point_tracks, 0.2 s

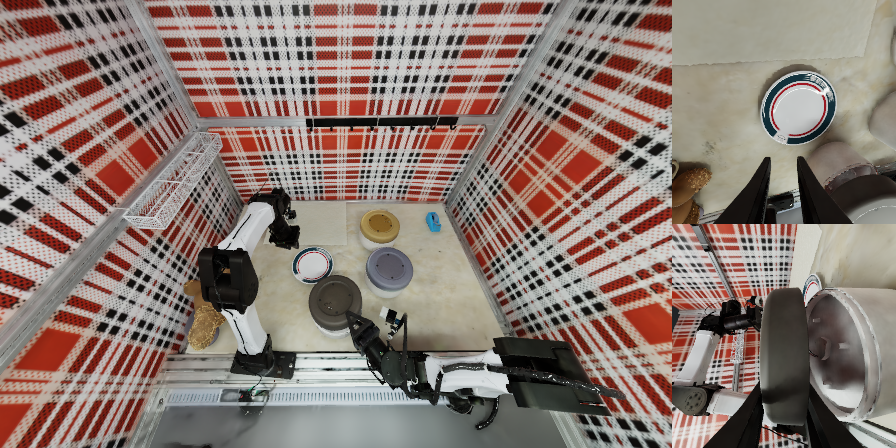R 42 283 605, -60 -51 62, 9 72 69, 36. L -165 87 774, 21 61 77, 98 -7 -21, 29. Camera 796, -1 -64 -77
0: (379.3, 354.4, 0.531)
1: (349.6, 314.3, 0.586)
2: (350.4, 321.7, 0.624)
10: (280.1, 228.1, 0.682)
11: (299.2, 246.3, 0.769)
12: (287.3, 246.8, 0.779)

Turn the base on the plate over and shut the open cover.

0: (379.7, 355.5, 0.530)
1: (350.6, 317.2, 0.597)
2: (350.8, 319.9, 0.611)
10: (279.8, 228.4, 0.678)
11: (299.1, 246.3, 0.766)
12: (287.0, 246.7, 0.776)
